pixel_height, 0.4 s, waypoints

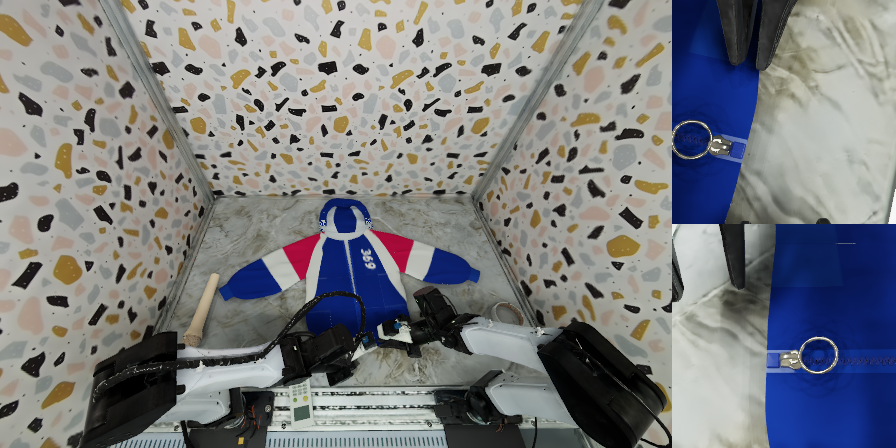R 142 759 207, -79 61 -7, -8 1 100, 10. L 52 741 163, 59 79 17, 31 -2 -95, 25. Camera 790, 1 76 65, 100 -1 0

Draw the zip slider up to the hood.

R383343031500501500490 L360350066507428496507
